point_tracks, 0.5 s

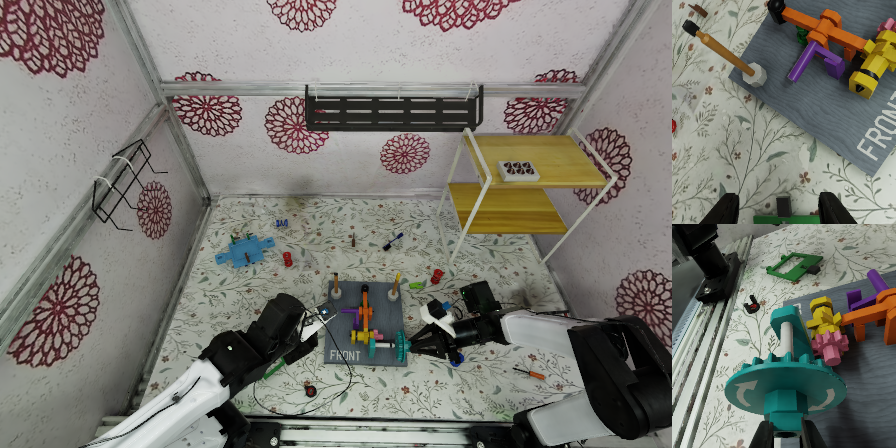R 186 285 738, -92 31 21, 3 -51 86, 18. L -67 231 714, 35 6 93, 51 82 -25, 44. Camera 833, -1 -65 -76
0: (466.5, 332.8, 0.713)
1: (416.4, 351.9, 0.722)
2: (413.4, 338.4, 0.755)
10: (279.1, 340.4, 0.602)
11: (313.6, 338.1, 0.707)
12: (300.0, 312.9, 0.722)

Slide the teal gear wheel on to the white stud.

0: (462.0, 332.7, 0.711)
1: (411.3, 348.5, 0.730)
2: (409.8, 341.4, 0.747)
10: (279.1, 340.4, 0.603)
11: (313.4, 337.9, 0.707)
12: (300.0, 313.0, 0.722)
